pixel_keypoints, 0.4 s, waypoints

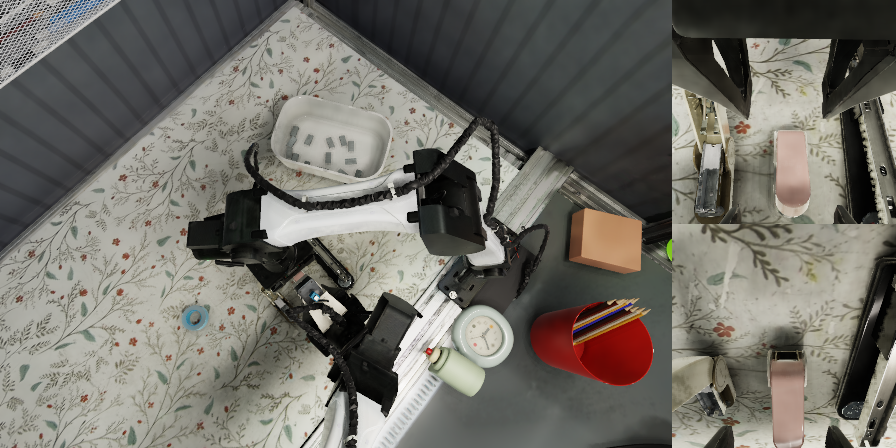R -83 88 681, 12 40 91, 75 -64 18, 42. L -36 140 671, -51 -37 78, 74 -64 18, 47. Camera 760, 0 -27 -96

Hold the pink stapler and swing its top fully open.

R439537499445584499469555498 L518670503497591504467631501
